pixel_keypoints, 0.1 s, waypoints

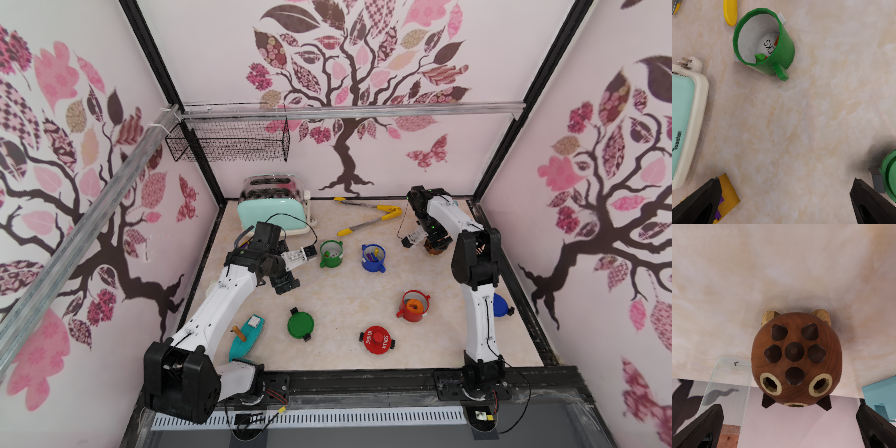R 372 51 994, 50 49 71, -24 -71 66, 94. L -137 134 823, 27 21 94, 36 88 -30, 89. Camera 879, -1 -65 -76

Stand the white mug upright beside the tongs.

R593494485609536486593498491 L421565496432607489428549501
